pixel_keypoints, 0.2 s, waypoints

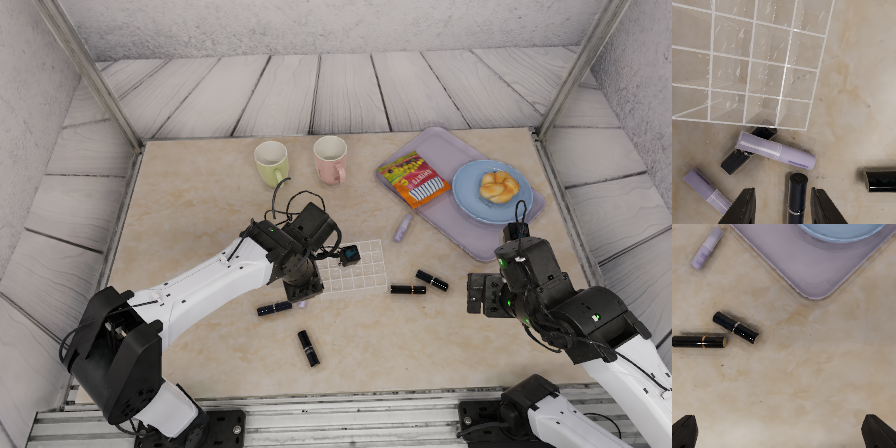R 287 111 724, 4 -4 100, 100 1 -4, 94. L -56 115 830, 15 32 93, 30 89 -35, 30. Camera 873, -1 -53 -85

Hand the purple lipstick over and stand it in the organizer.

R690617500629592500694594500 L454570498477600502462566501
